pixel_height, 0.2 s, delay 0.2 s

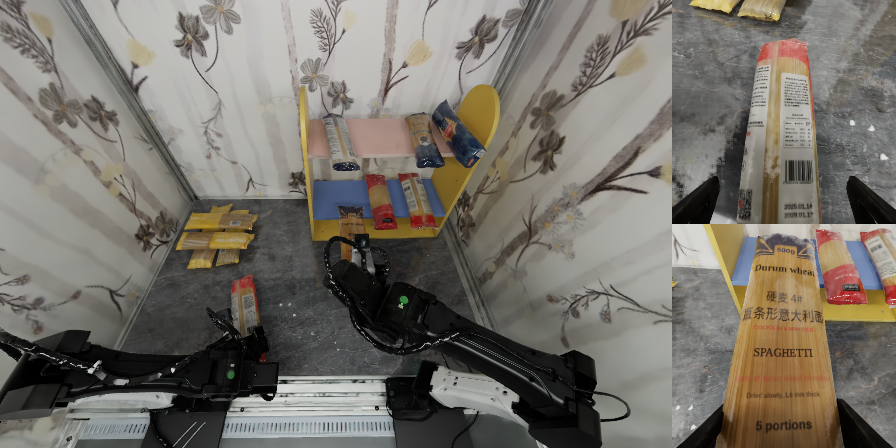R 59 543 302, -4 58 82, 100 -2 6, 70. L -253 717 190, -21 67 71, 94 -7 34, 94. Camera 800, 1 77 64, 100 -1 0

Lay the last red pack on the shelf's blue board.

R362267267497497494460 L245336068500500498501
